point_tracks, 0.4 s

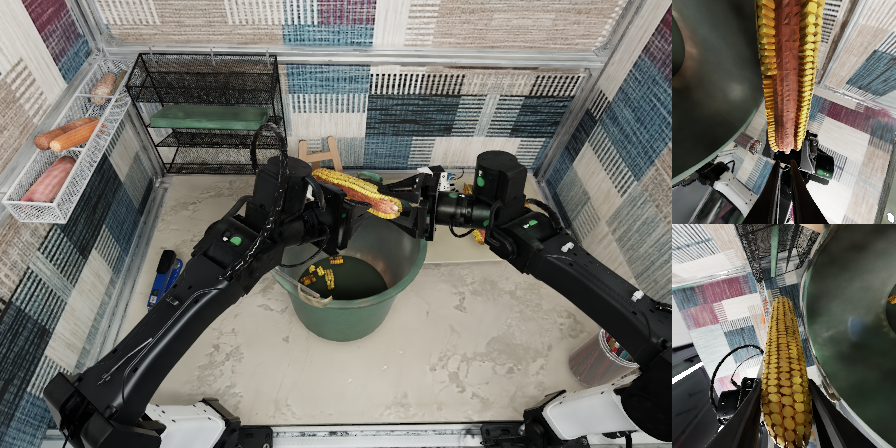R 88 -38 710, -95 -12 30, 10 79 61, 47. L 45 -24 671, 75 -19 64, 12 -90 -41, 10. Camera 885, 1 -62 -79
0: (457.6, 209.7, 0.674)
1: (385.9, 186.1, 0.689)
2: (386.6, 217.6, 0.730)
10: (305.4, 223.1, 0.595)
11: (364.8, 201.3, 0.665)
12: (362.0, 218.0, 0.677)

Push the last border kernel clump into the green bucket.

0: (480.7, 200.0, 0.686)
1: (415.2, 177.1, 0.734)
2: (416.1, 185.3, 0.752)
10: (292.8, 227.1, 0.578)
11: (354.2, 206.0, 0.651)
12: (349.9, 221.8, 0.665)
